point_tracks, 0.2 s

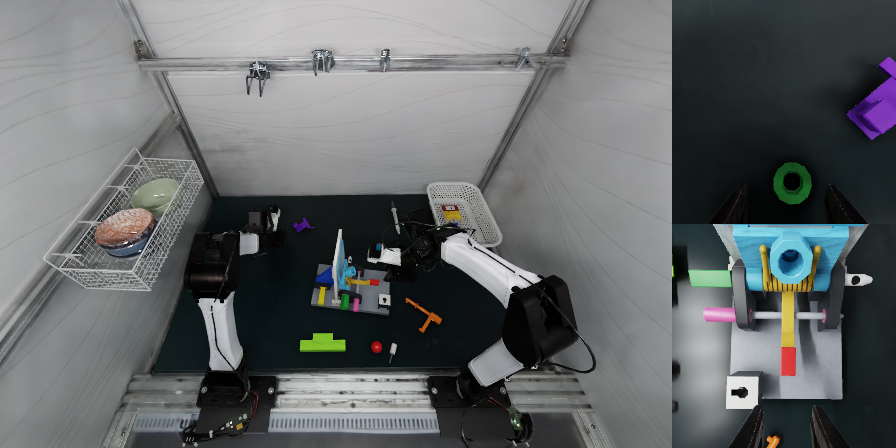R 155 149 821, -48 51 72, 14 -76 63, 28. L -227 42 1063, 15 -5 99, 98 15 -14, 52. Camera 862, -1 -65 -76
0: (415.1, 256.7, 0.735)
1: (387.6, 280.9, 0.806)
2: (387.8, 266.7, 0.837)
10: (264.8, 238.1, 0.944)
11: (286.2, 236.3, 1.058)
12: (268.6, 233.4, 1.068)

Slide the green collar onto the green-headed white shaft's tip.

0: (415.1, 256.6, 0.735)
1: (387.6, 281.0, 0.806)
2: (387.8, 266.6, 0.837)
10: (266.5, 237.9, 0.955)
11: (287.6, 235.9, 1.068)
12: (270.1, 233.1, 1.078)
